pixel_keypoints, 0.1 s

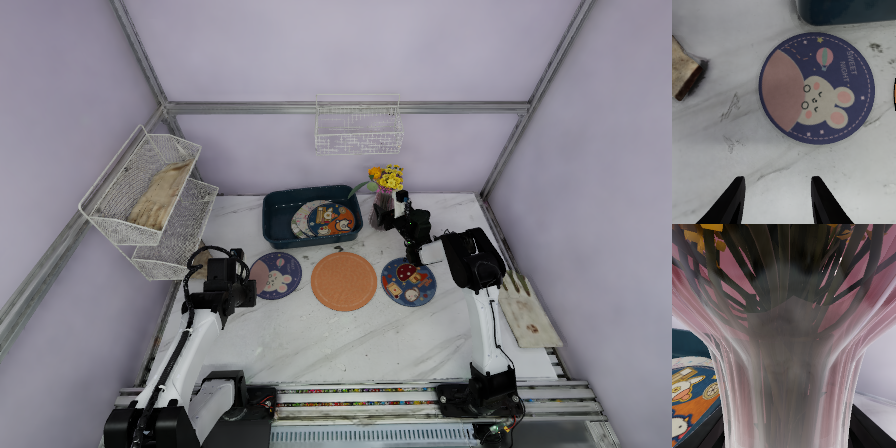R 174 -72 1045, -43 -67 60, 90 -33 28, 75. L -255 185 834, -1 9 100, 100 -1 1, 43. Camera 877, 0 -64 -77

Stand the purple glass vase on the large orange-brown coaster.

R569504502539476504560464501 L395608500420598500400598500
